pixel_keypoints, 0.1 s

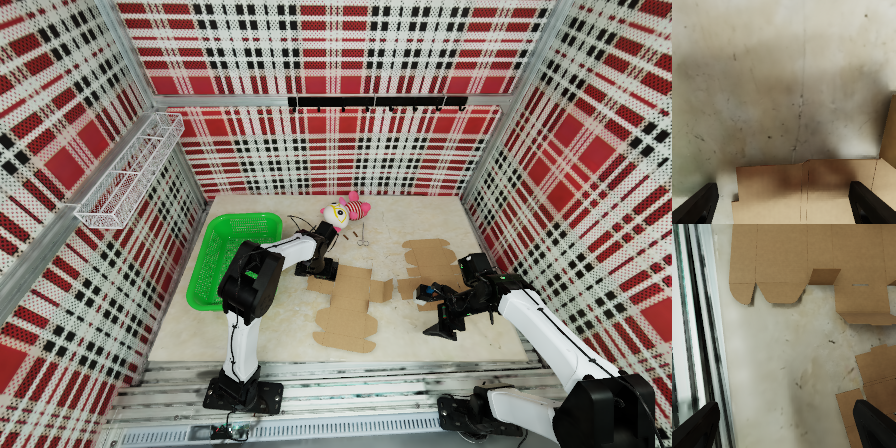R 250 251 751, -58 47 67, 16 -73 66, 86. L -62 179 959, 3 52 85, 99 13 -11, 86. Camera 855, 2 -66 -75

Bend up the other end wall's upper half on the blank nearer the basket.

R629618500592667496590608503 L480556503496581502471576501
